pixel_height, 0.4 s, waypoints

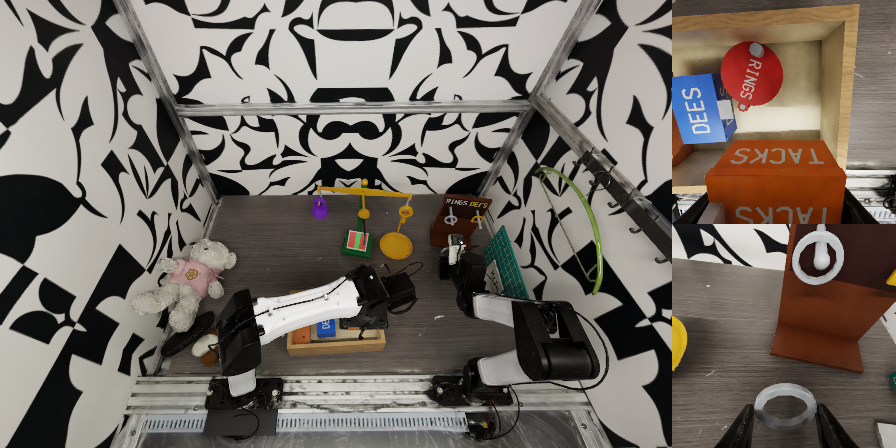R 374 805 507, 6 46 89, 99 -13 0, 40. L 67 743 270, -1 99 17, 100 1 0, 66. Camera 903, 0 78 62, 100 0 0

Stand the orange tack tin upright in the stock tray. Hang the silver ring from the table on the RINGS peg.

R453239150543513508493 L361322135502494499489
